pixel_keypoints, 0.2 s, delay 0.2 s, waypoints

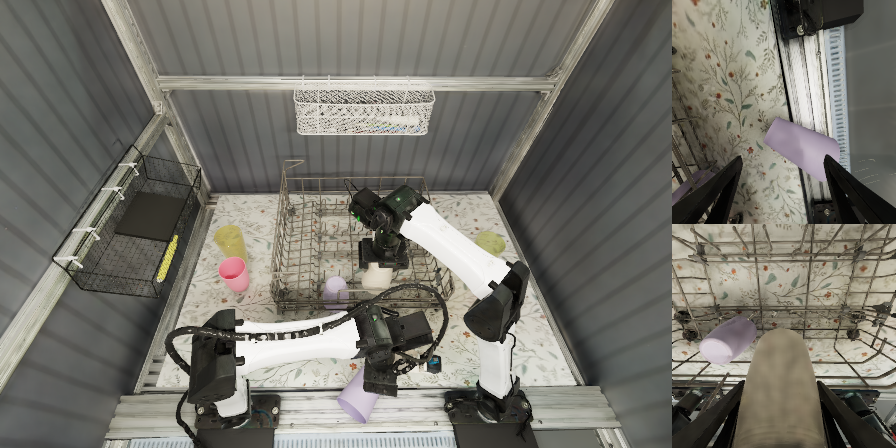R 111 112 774, -2 60 80, 100 1 2, 69. L 113 326 687, 23 63 74, -17 78 -60, 83. Camera 884, 0 -63 -77

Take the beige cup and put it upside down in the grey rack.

R543547575531585563548584560 L522739434546785457524704461
